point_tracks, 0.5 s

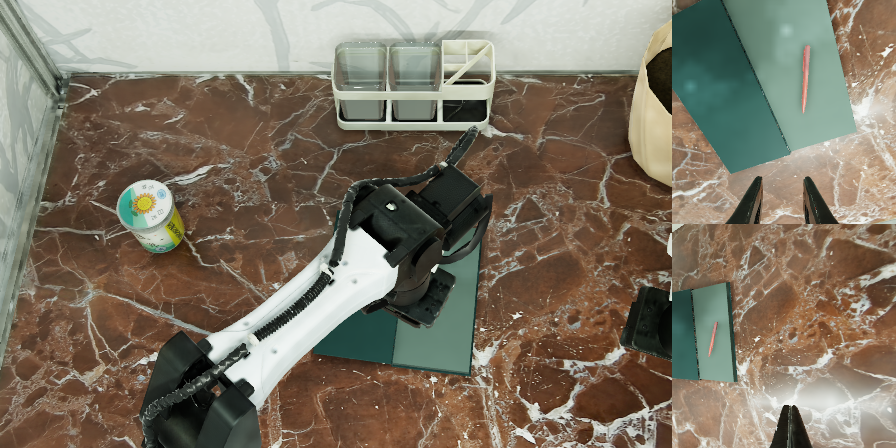R 337 108 909, -16 1 99, 94 29 15, 0. L 81 94 978, 8 36 93, 86 44 -25, 30. Camera 1043, -8 -44 -90
0: (703.4, 333.9, 0.791)
1: (630.2, 318.0, 0.908)
2: (646.1, 322.9, 0.911)
10: (403.0, 271.6, 0.867)
11: (421.9, 312.0, 0.972)
12: (385.1, 292.5, 0.984)

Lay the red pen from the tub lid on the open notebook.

0: (703.4, 333.9, 0.791)
1: (630.1, 318.0, 0.908)
2: (646.0, 322.9, 0.911)
10: (399.5, 269.5, 0.847)
11: (423.1, 310.5, 0.951)
12: (385.7, 290.8, 0.965)
